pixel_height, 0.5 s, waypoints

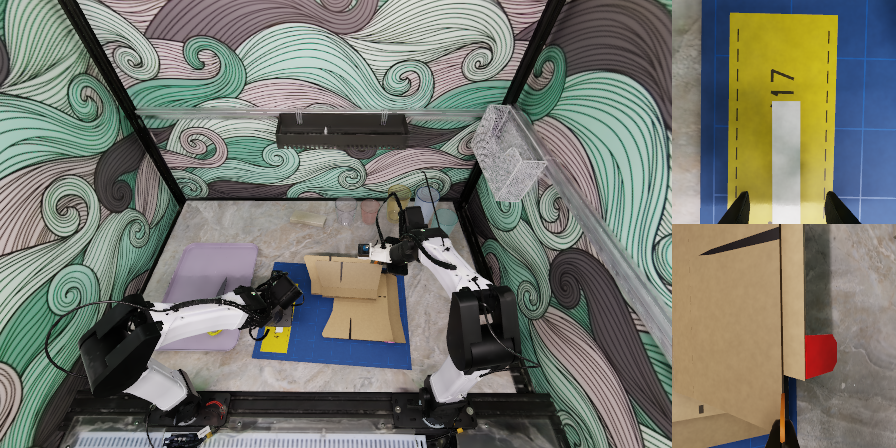R 130 757 490, -39 86 32, 7 -32 95, 2. L -171 843 368, 2 91 41, 100 0 -4, 42. Camera 887, 0 76 65, 100 0 0

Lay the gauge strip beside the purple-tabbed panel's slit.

R381262130500500500498 L281317015500500500499
